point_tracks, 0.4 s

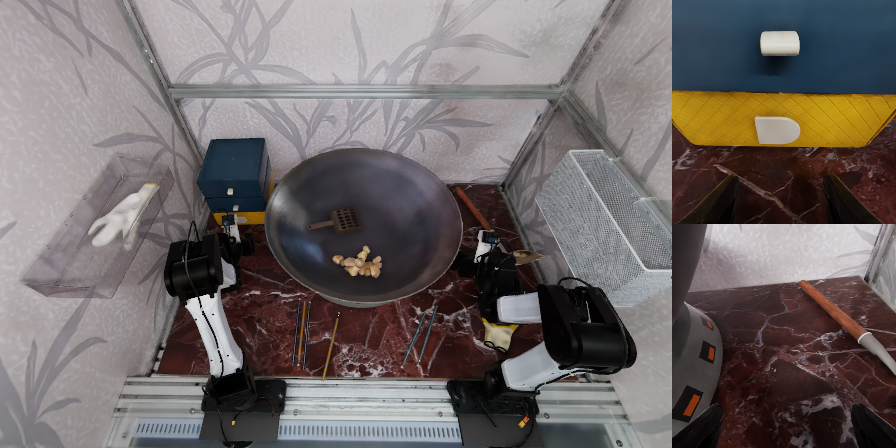R 404 82 929, 5 -50 86, 100 9 0, 88. L -324 28 1042, -3 -56 83, 100 -5 1, 58. Camera 881, -1 -60 -80
0: (484.3, 277.0, 0.825)
1: (451.9, 249.5, 0.929)
2: (487.4, 252.8, 0.929)
10: (231.9, 254.7, 0.943)
11: (252.2, 231.6, 1.042)
12: (229.1, 232.7, 1.042)

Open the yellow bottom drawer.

10: (230.6, 253.8, 0.946)
11: (251.0, 230.3, 1.045)
12: (227.9, 231.0, 1.044)
